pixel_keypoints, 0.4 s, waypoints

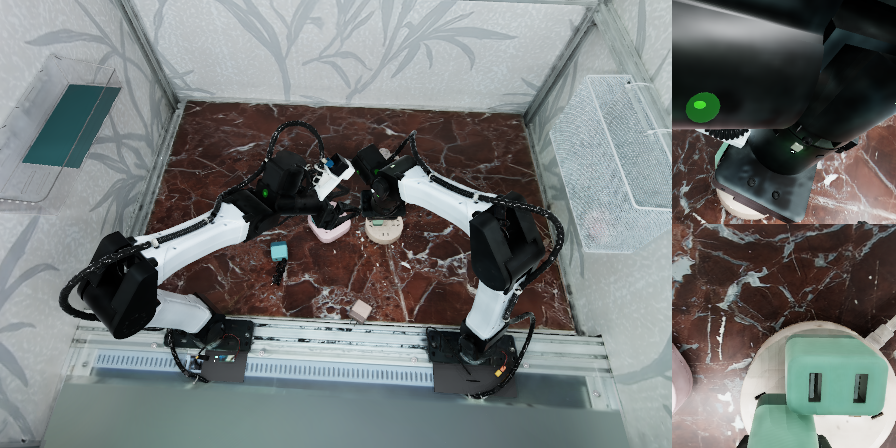R 108 -28 966, -2 24 97, 100 -2 2, 26. L 30 -49 835, 85 -2 53, 38 72 -59, 62. Camera 922, 1 -47 -88

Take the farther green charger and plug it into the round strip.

R548463507537485506545485505 L465466500522488498505447502
